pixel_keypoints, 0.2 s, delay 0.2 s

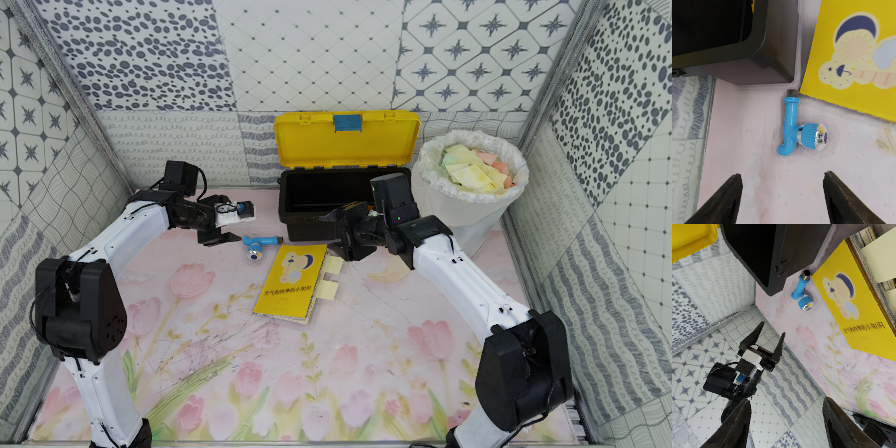R -14 16 815, -73 2 68, 23 95 21, 53. L -245 4 955, 47 17 87, 12 96 -25, 57. Camera 884, 0 -63 -78

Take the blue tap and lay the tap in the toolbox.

R539510500489484499497538501 L354480568391533534396487555
